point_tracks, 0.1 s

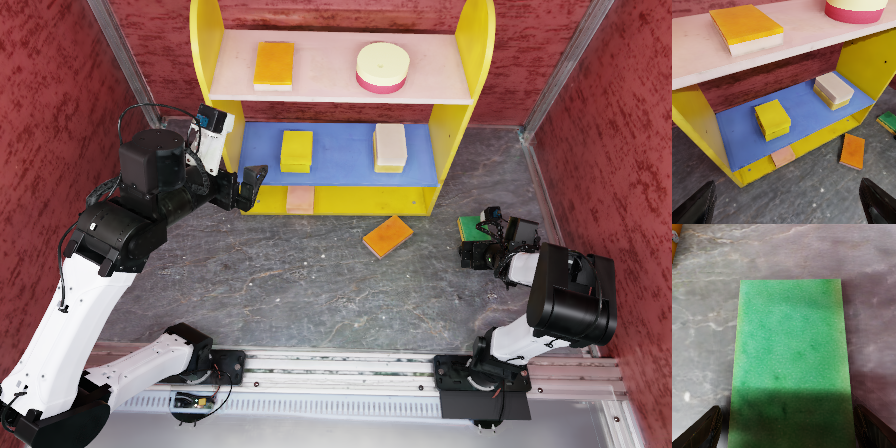R 365 64 1037, -7 -12 99, 100 -4 6, 85. L -163 -105 675, 40 -48 78, 89 40 -22, 91. Camera 923, 2 -53 -85
0: (500.9, 258.9, 0.918)
1: (458.8, 250.1, 1.034)
2: (498.9, 248.3, 1.040)
10: (188.2, 190.8, 0.581)
11: (266.3, 173.5, 0.663)
12: (210.4, 149.0, 0.687)

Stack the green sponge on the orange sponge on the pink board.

0: (501.0, 258.3, 0.918)
1: (459.1, 249.4, 1.034)
2: (498.9, 247.4, 1.040)
10: (188.2, 190.7, 0.581)
11: (266.5, 173.6, 0.663)
12: (210.2, 148.9, 0.687)
